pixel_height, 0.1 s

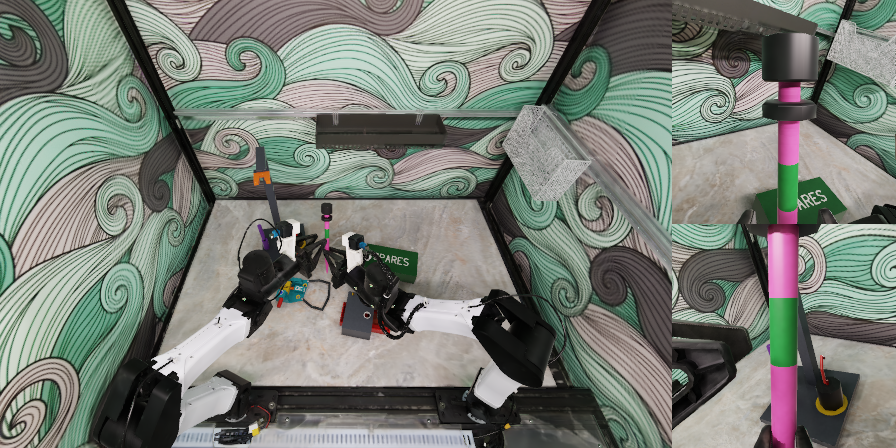R -23 650 447, -68 1 74, 71 27 65, 12. L -49 600 450, 69 -1 73, 70 -26 -66, 33. Camera 879, 0 77 64, 100 0 0

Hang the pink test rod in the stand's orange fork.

R329252228499500500489 L321236284504499499501
